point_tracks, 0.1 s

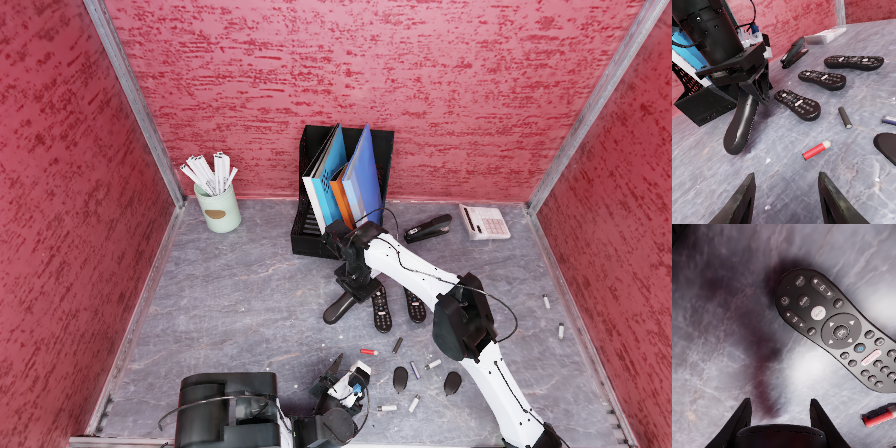R 50 181 962, -2 61 79, 67 60 -44, 44. L 29 313 825, 38 -54 75, 82 58 0, 50. Camera 910, 1 -65 -76
0: (358.7, 270.7, 0.867)
1: (347.1, 286.3, 0.976)
2: (364.3, 303.1, 0.948)
10: (327.3, 416.2, 0.734)
11: (361.9, 375.0, 0.825)
12: (336.0, 356.7, 0.825)

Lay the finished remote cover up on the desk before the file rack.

0: (353.7, 281.1, 0.897)
1: (349.3, 302.2, 0.994)
2: (354.6, 307.3, 0.984)
10: (332.2, 415.2, 0.720)
11: (366.8, 374.1, 0.811)
12: (347.0, 352.6, 0.796)
